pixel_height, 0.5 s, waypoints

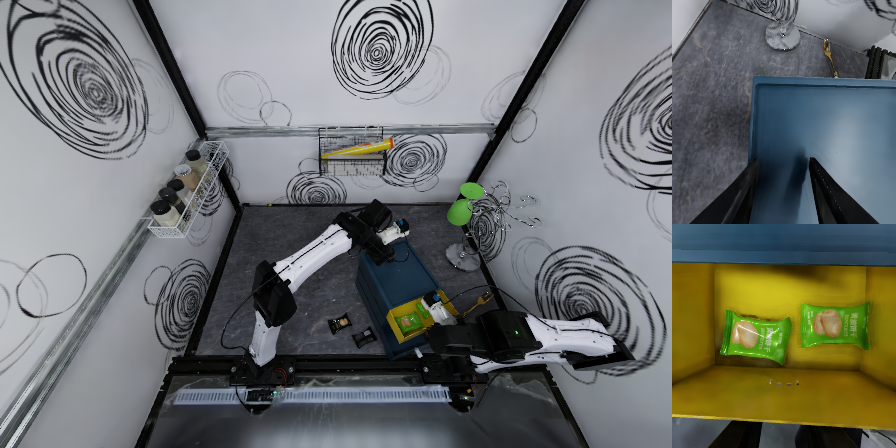R 272 705 192, -20 91 35, 92 5 40, 38. L 167 654 425, 57 81 14, 36 -9 -93, 53. Camera 893, 0 76 65, 100 0 0

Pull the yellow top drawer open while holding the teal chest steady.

R432334189500500500489 L382249231504496503501
